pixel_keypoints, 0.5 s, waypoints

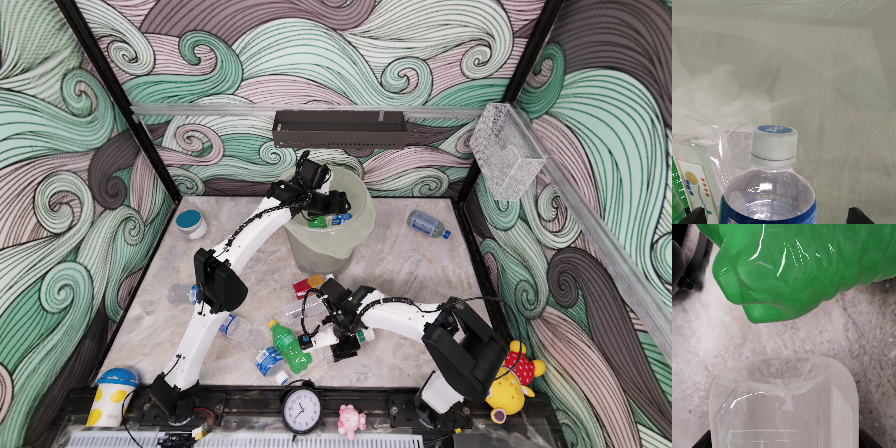R -10 335 820, -31 70 64, -33 -71 62, 66. L 5 -49 921, 51 9 85, 86 -10 -51, 74. Camera 879, 0 -64 -76

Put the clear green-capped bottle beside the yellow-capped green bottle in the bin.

R510650507500697519492665499 L480470514516476513487482515
